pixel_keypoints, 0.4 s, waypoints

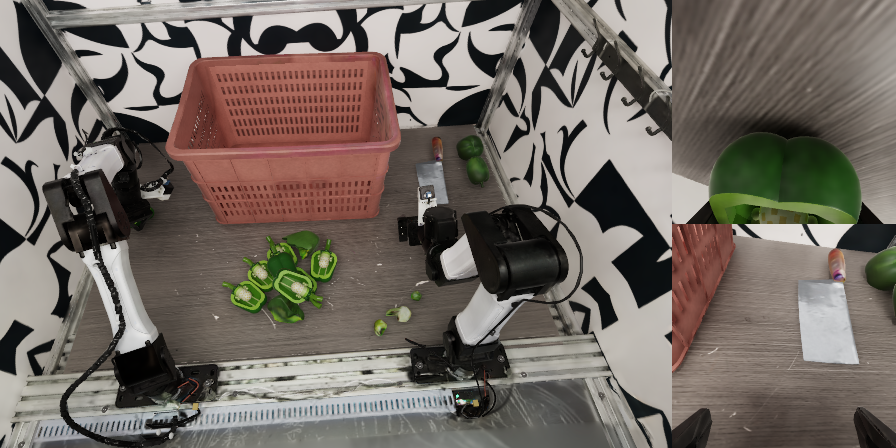R 225 -21 960, 1 -47 88, 99 -13 -9, 94. L -560 -16 1019, -28 63 73, 67 67 -32, 65. Camera 841, -2 -57 -82

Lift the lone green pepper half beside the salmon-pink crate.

R596523500 L282429449298492456283464454
